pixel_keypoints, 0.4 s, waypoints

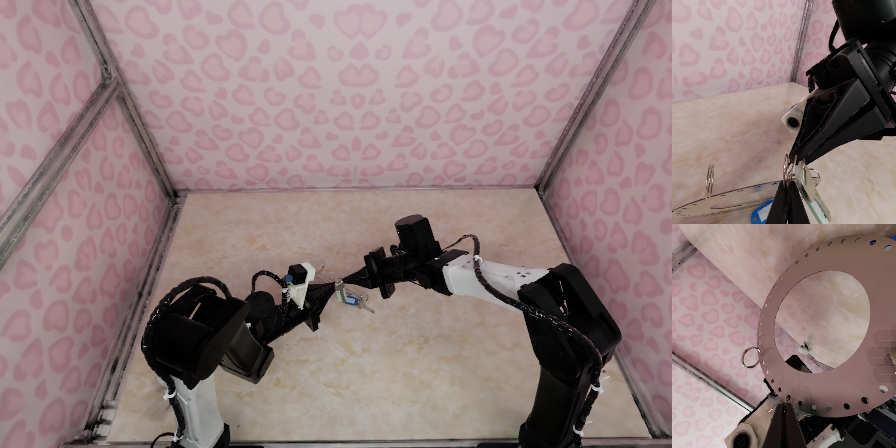R 29 123 866, -89 25 39, 28 96 3, 1. L -10 143 867, 79 -44 42, 60 46 -65, 2. Camera 879, -1 -64 -77

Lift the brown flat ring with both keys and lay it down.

R562563504511575503512584503 L450637499497597501493590496
